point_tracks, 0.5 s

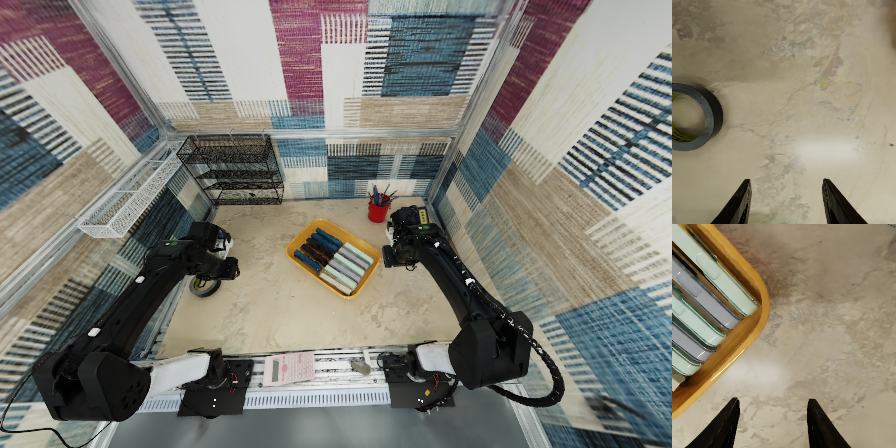R 198 127 715, -2 40 91, 99 -9 7, 49. L -359 166 695, 1 41 91, 100 -2 0, 50. Camera 794, -1 -63 -78
0: (404.4, 250.9, 0.605)
1: (383.3, 261.7, 0.713)
2: (402.7, 259.7, 0.717)
10: (209.1, 264.9, 0.586)
11: (239.8, 273.0, 0.695)
12: (219.0, 273.3, 0.695)

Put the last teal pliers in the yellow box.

0: (413.6, 257.1, 0.591)
1: (391.2, 267.0, 0.699)
2: (411.6, 265.9, 0.701)
10: (209.1, 264.9, 0.586)
11: (239.8, 273.0, 0.695)
12: (218.9, 273.3, 0.695)
